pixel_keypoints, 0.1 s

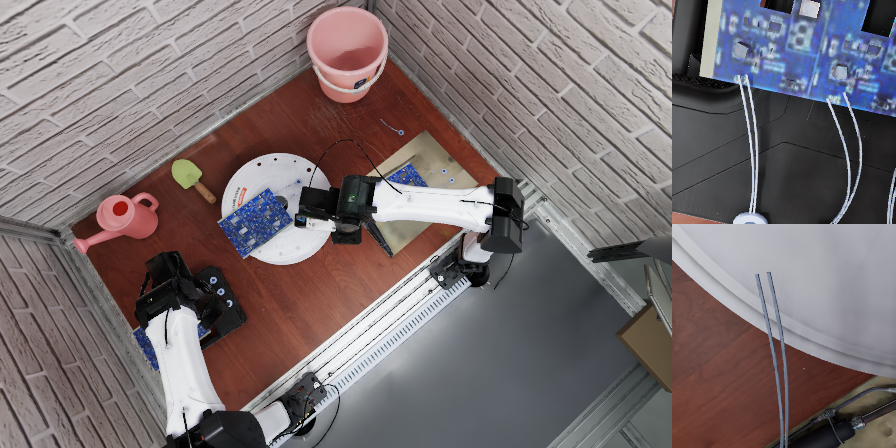R 19 13 794, -6 23 97, 1 -97 23, 16. L -298 197 783, -6 28 96, -77 -62 14, 36. Camera 918, 0 -22 -98

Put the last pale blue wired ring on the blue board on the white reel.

R499469513497500511495484509 L361617500371610499386631501
